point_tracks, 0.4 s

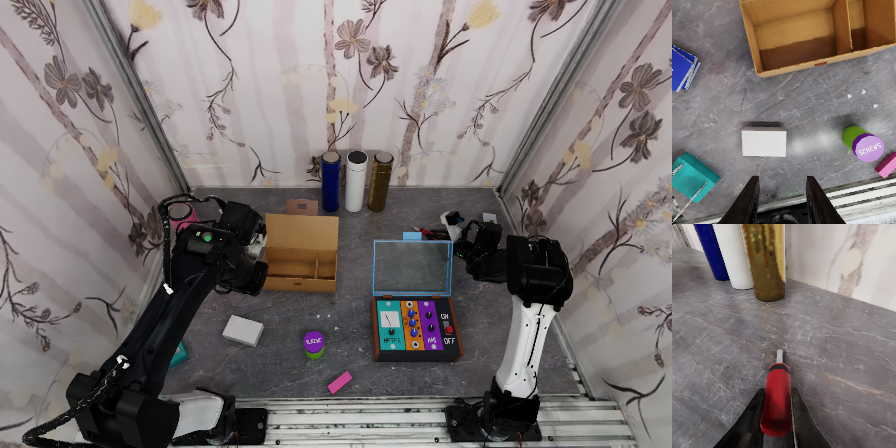R 307 35 1066, -64 -36 69, 75 -49 44, 20. L -191 134 749, 5 41 91, 97 21 -14, 35. Camera 882, 1 -62 -78
0: (466.2, 250.2, 0.984)
1: (428.3, 238.1, 1.057)
2: (436.1, 231.7, 1.075)
10: (233.8, 267.8, 0.640)
11: (262.6, 286.5, 0.745)
12: (239.7, 280.8, 0.753)

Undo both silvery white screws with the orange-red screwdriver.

0: (465.9, 252.0, 0.986)
1: (429.7, 238.4, 1.063)
2: (435.2, 234.0, 1.074)
10: (233.8, 267.9, 0.640)
11: (262.6, 286.5, 0.745)
12: (239.8, 280.8, 0.753)
